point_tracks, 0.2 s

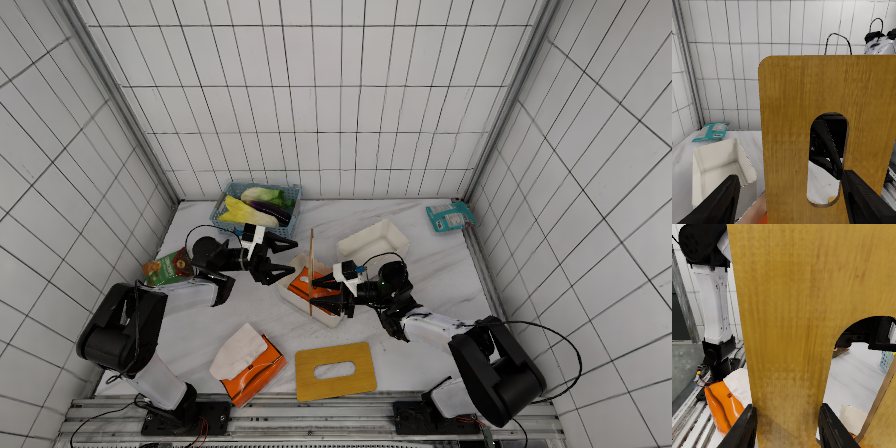R -48 160 724, -100 -2 -3, 0 -75 67, 44. L -110 79 753, 99 -6 -9, -1 75 -66, 69. Camera 885, 0 -65 -76
0: (366.4, 292.8, 0.727)
1: (314.9, 304.6, 0.702)
2: (316.0, 280.2, 0.745)
10: (243.6, 259.1, 0.763)
11: (289.0, 272.1, 0.723)
12: (293.0, 242.2, 0.782)

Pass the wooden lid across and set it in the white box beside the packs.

0: (366.4, 292.8, 0.727)
1: (315.3, 295.9, 0.717)
2: (315.7, 288.3, 0.730)
10: (255.0, 258.8, 0.765)
11: (301.4, 270.1, 0.726)
12: (303.7, 241.2, 0.786)
